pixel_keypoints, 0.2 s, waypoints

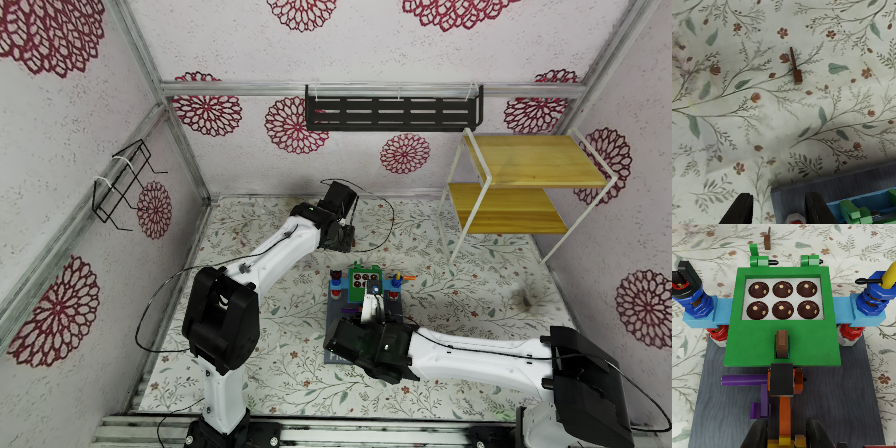R 77 216 736, 1 -15 99, 100 4 -1, 25. L 2 43 834, 14 18 97, 96 20 -18, 28. Camera 833, -1 -65 -76

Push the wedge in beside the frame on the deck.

R538677500525636500541638500 L507513589520523581501519577
